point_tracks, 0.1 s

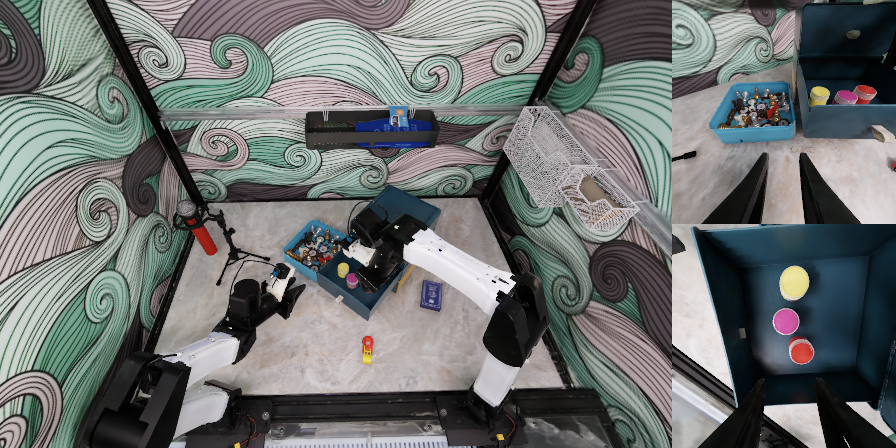R 93 151 804, -14 54 83, 68 -55 48, 50. L -109 170 850, 59 -34 73, 78 47 -42, 32. Camera 871, -1 -65 -76
0: (383.3, 260.9, 0.704)
1: (362.5, 289.6, 0.787)
2: (379.2, 272.6, 0.820)
10: (264.4, 307.7, 0.762)
11: (304.0, 289.8, 0.839)
12: (290.5, 279.6, 0.860)

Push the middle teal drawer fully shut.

0: (390.2, 271.9, 0.662)
1: (366.3, 297.3, 0.751)
2: (387.5, 282.3, 0.778)
10: (264.4, 307.7, 0.762)
11: (304.0, 289.8, 0.839)
12: (290.6, 279.6, 0.860)
